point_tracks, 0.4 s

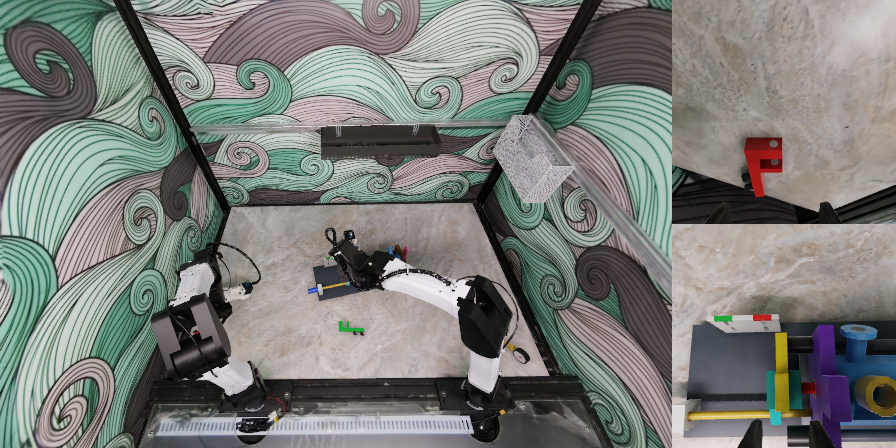R 46 136 884, -12 5 99, 98 -16 13, 26. L -373 289 854, -18 74 65, 62 59 -51, 50. Camera 905, -2 -64 -77
0: (357.7, 270.2, 0.765)
1: (343.3, 267.1, 0.881)
2: (357.1, 264.5, 0.887)
10: (213.3, 294.1, 0.776)
11: (222.2, 324.6, 0.837)
12: (213.3, 307.6, 0.872)

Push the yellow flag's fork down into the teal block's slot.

0: (356.4, 270.9, 0.773)
1: (343.0, 267.5, 0.890)
2: (356.6, 265.1, 0.895)
10: (213.2, 294.1, 0.776)
11: (222.2, 324.6, 0.837)
12: (213.3, 307.6, 0.872)
